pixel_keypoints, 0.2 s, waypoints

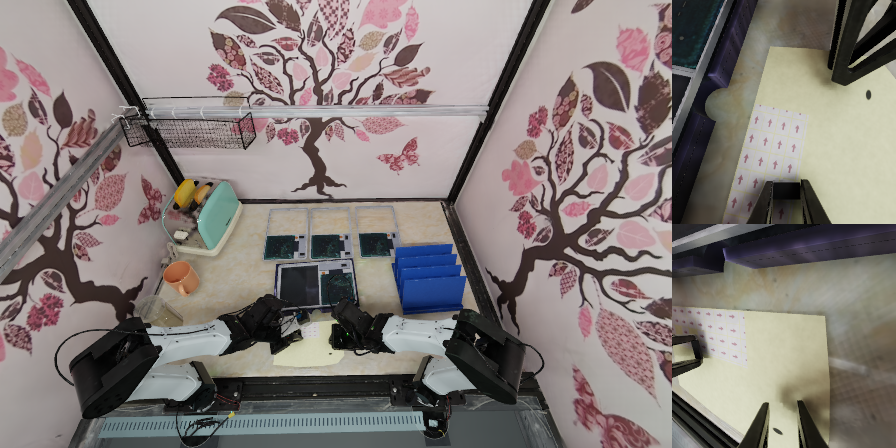R -6 356 838, -49 45 75, 87 24 43, 19. L -118 343 849, 61 37 70, 29 72 -63, 19. Camera 892, -1 -64 -77

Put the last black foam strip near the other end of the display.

R519665505493672507502673503 L431651466463663472462649465
